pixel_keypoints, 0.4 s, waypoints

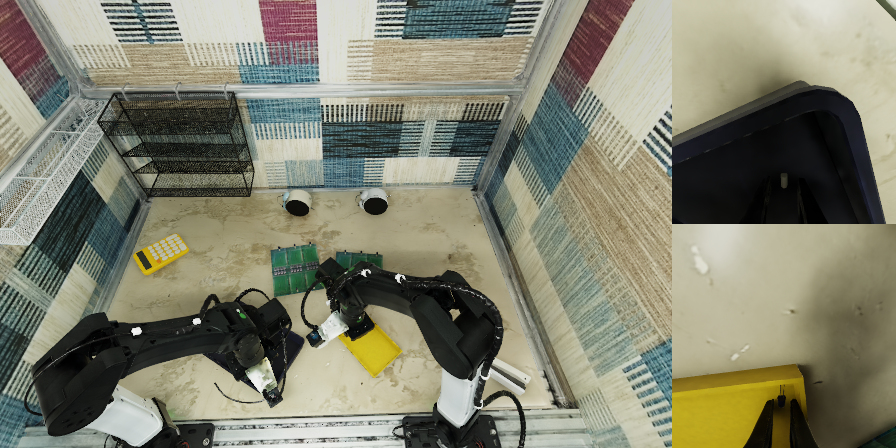R 36 269 898, -1 64 77, -52 -66 54, 12. L -186 341 844, 0 63 78, -82 44 -36, 19. Camera 884, -1 -63 -77

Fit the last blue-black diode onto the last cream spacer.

R518628498519667499514656495 L413686500416719501429707498
